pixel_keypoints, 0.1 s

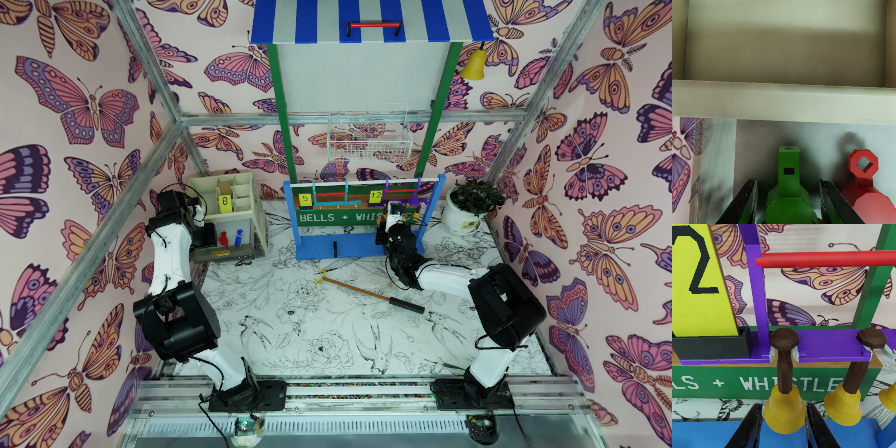R 170 -17 914, -4 -64 77, 100 -3 2, 26. L -398 52 860, -9 20 98, 98 -16 12, 39. Camera 903, -1 -63 -78

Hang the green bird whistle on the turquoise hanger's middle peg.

R558530500543493500560492500 L356516500383521501361525499
